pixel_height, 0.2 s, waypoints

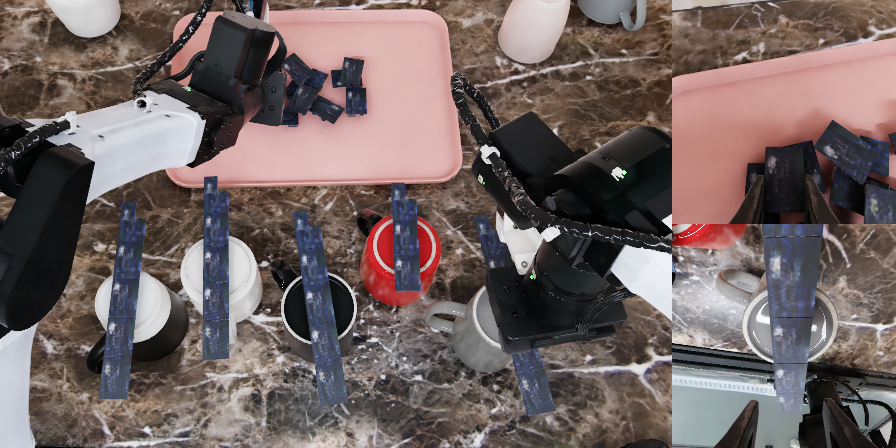R 194 622 143, 3 99 -16, 99 -1 17, 47. L -89 753 507, 12 71 70, 98 1 -17, 26. Camera 787, 2 93 38, 100 -2 0

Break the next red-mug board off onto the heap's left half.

R531334165500500500501 L258079037501500500474
